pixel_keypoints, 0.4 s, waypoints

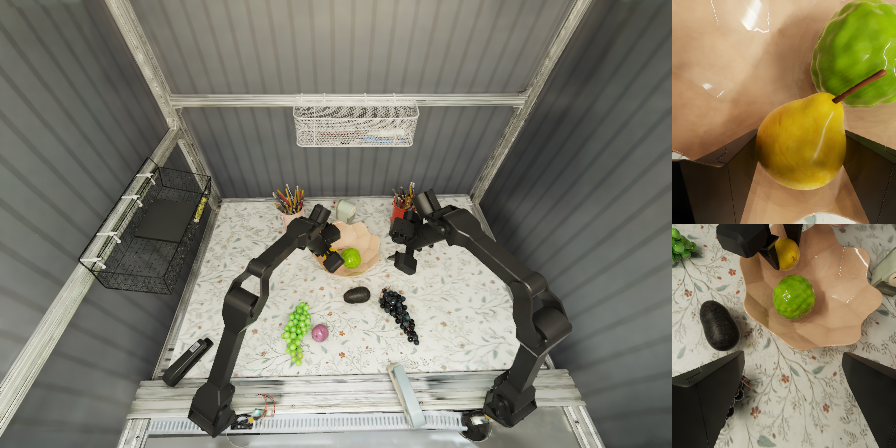R 173 72 830, -50 33 80, 28 -81 51, 67. L -26 110 988, 33 40 85, 59 62 -52, 47. Camera 898, -1 -63 -78

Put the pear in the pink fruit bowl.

R586519500554556497559516503 L480531509500560503487535513
